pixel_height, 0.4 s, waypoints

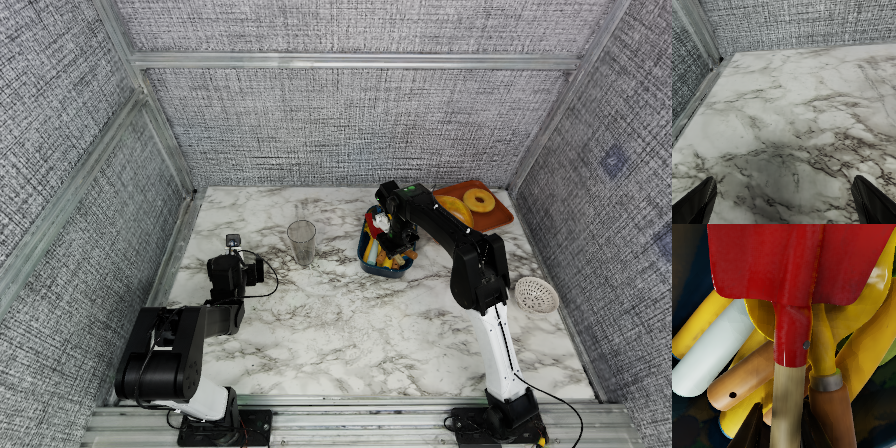R 173 820 555, -1 100 3, 89 -1 46, 25. L -264 788 516, -15 42 90, 99 11 12, 91. Camera 883, 1 78 63, 100 -1 0

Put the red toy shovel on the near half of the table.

R393255062500500501475 L239259095
